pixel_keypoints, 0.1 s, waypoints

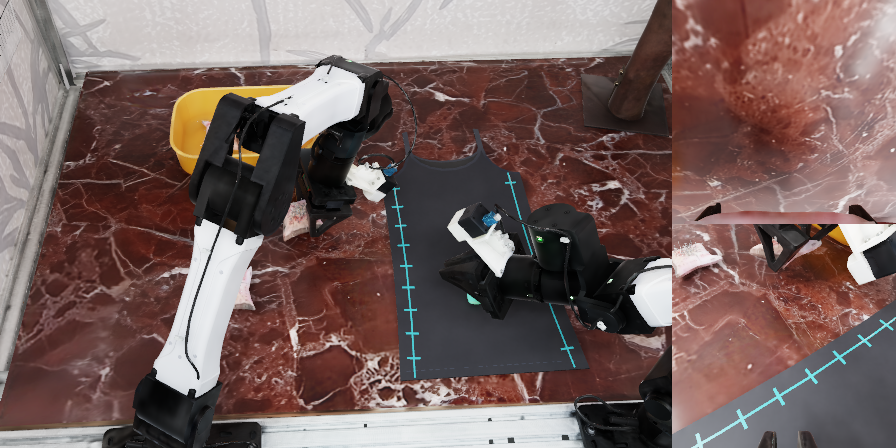R 160 64 964, -75 -4 67, 51 -68 53, 13. L -39 -17 1069, -30 66 69, 29 76 -59, 64. Camera 883, 0 -61 -79

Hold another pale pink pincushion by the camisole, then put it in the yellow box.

R694581500610580502619559499 L493380469489490483465449464
